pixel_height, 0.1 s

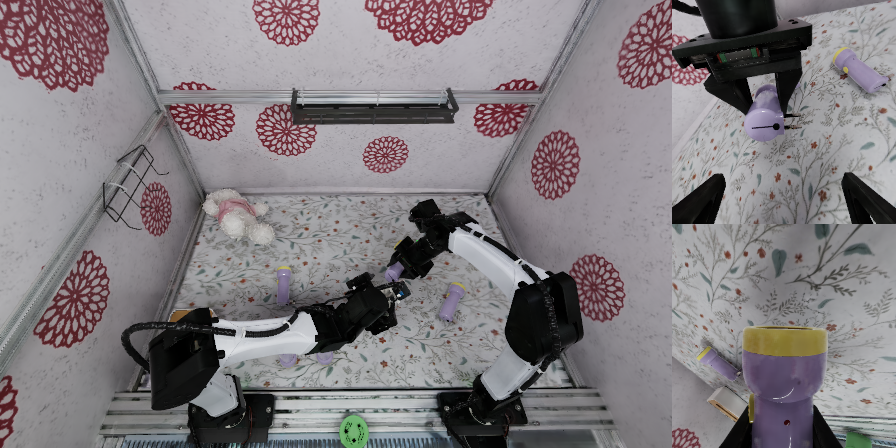R 166 738 451, -45 89 7, 66 39 -65, 36. L 112 714 365, 51 52 69, 51 46 -72, 93. Camera 888, 0 77 64, 100 0 0

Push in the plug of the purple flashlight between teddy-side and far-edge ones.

R397270163497501508464 L383286206511498487501
